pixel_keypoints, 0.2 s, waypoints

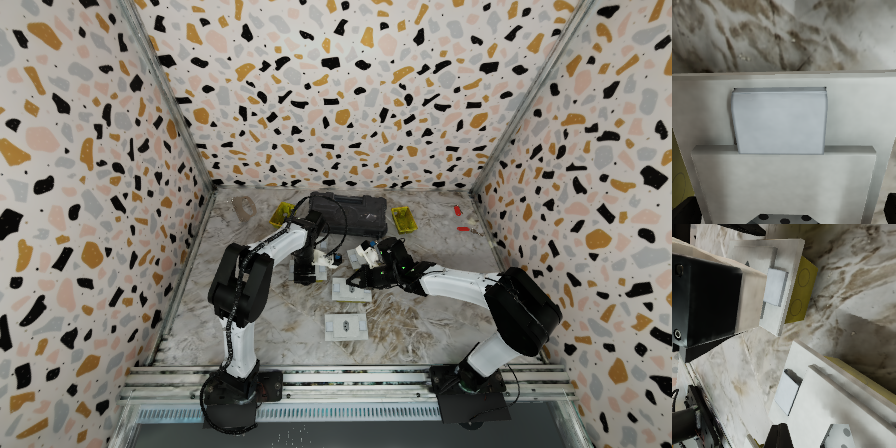R 43 178 863, -81 26 53, 59 27 76, 0. L -98 154 929, -3 57 82, 4 82 -57, 94. Camera 882, 3 -61 -79

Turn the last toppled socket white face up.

L466544485467600474469550488
